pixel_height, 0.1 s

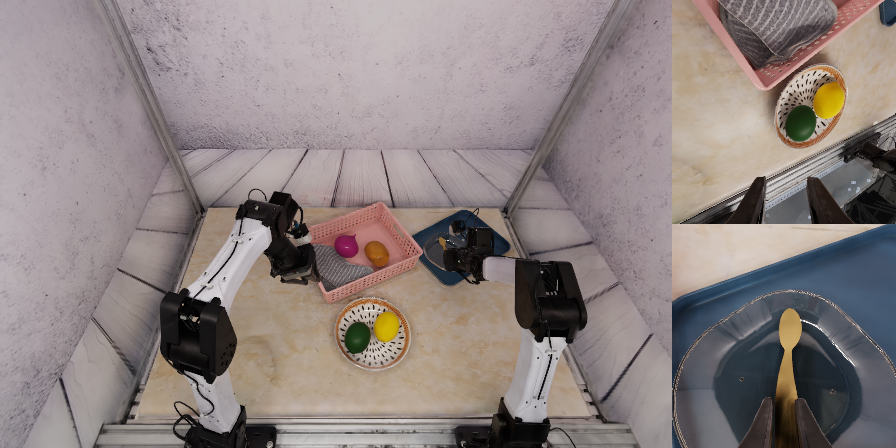R 373 876 649, -10 72 68, 99 1 14, 15. L -61 700 446, 47 88 -4, 88 -47 -6, 28. Camera 907, 0 74 67, 100 0 0

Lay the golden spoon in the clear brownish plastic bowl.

R450255034501500500497 L310279207500500500499
